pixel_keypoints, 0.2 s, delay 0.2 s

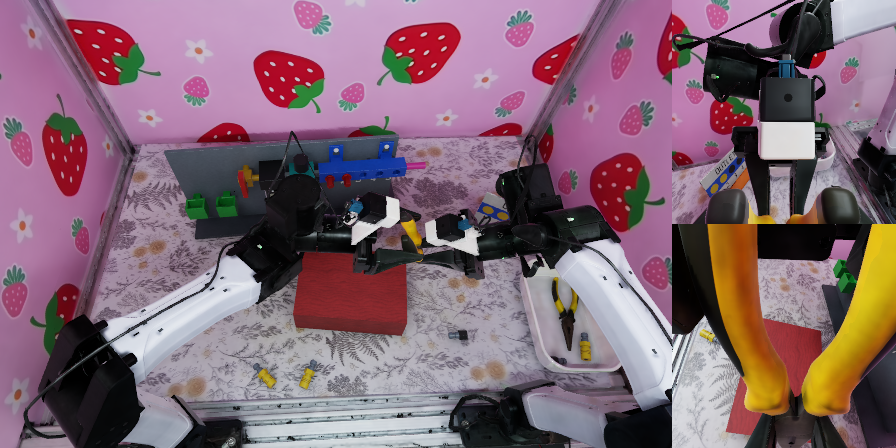R 145 47 689, -86 18 48, -1 -94 34, 24. L 116 20 621, 100 4 6, -2 93 -37, 59. Camera 874, 1 -55 -84

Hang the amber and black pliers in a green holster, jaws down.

R661525500587567496585517503 L497516500577537514575502490
